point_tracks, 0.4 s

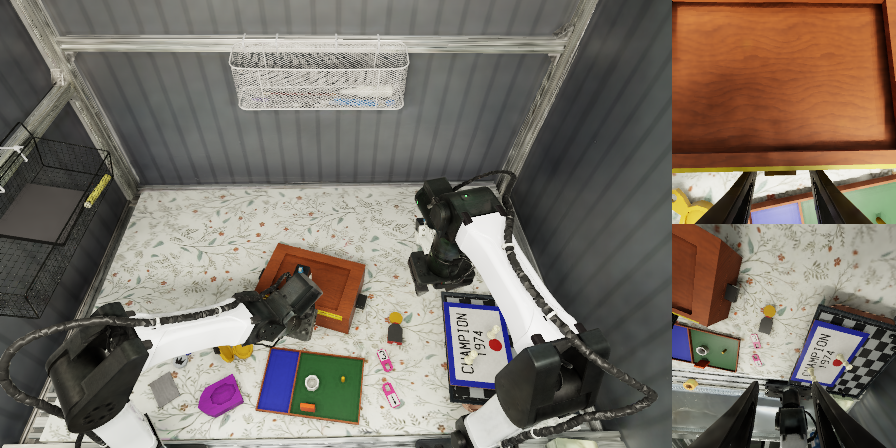R 190 125 764, 0 61 80, 99 -12 9, 57. L -85 214 891, 16 18 97, 96 22 -20, 55. Camera 882, 0 -63 -77
0: (446.6, 254.2, 0.669)
1: (413.8, 290.1, 0.761)
2: (451.5, 284.8, 0.768)
10: (283.9, 320.4, 0.775)
11: (314.5, 321.8, 0.884)
12: (283.8, 313.1, 0.899)

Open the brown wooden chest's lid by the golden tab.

0: (446.6, 254.3, 0.669)
1: (414.0, 290.2, 0.761)
2: (451.3, 285.0, 0.768)
10: (283.6, 320.1, 0.775)
11: (312.2, 321.0, 0.885)
12: (285.6, 313.5, 0.898)
